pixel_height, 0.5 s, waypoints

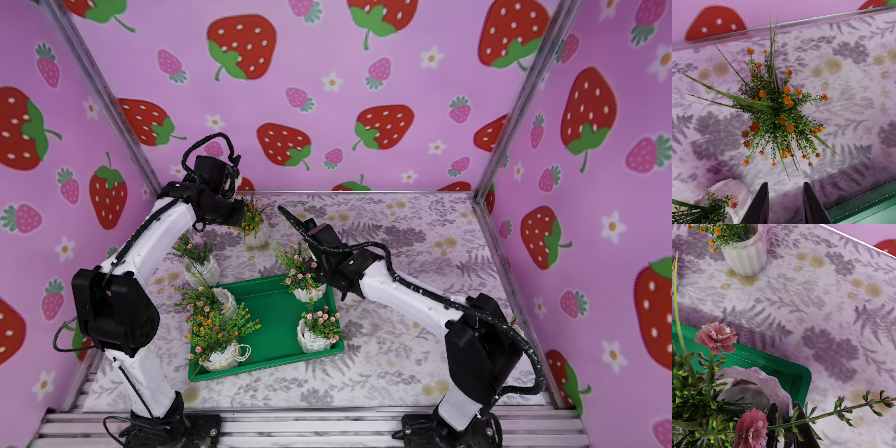R -47 717 468, -32 74 59, 86 -3 50, 11. L -270 682 596, 11 84 53, 98 -1 -18, 25. Camera 887, 0 77 64, 100 0 0

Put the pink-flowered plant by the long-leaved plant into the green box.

R316262179505502506489 L254203186502499501501
